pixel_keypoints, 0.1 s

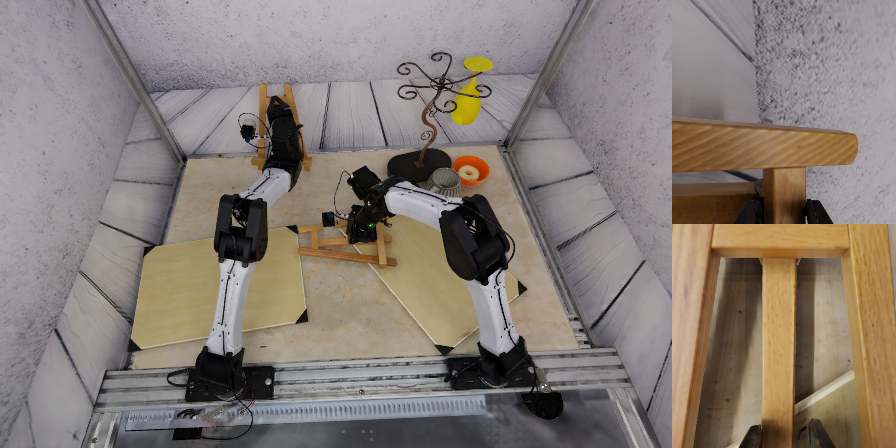R 45 37 997, -36 49 80, -5 -86 51, 25. L -172 -345 996, -30 -87 39, -3 -40 -92, 23. Camera 891, -2 -55 -83

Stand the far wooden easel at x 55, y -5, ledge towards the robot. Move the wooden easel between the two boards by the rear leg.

R535497518518542509517518516 L449368500438316509440324488
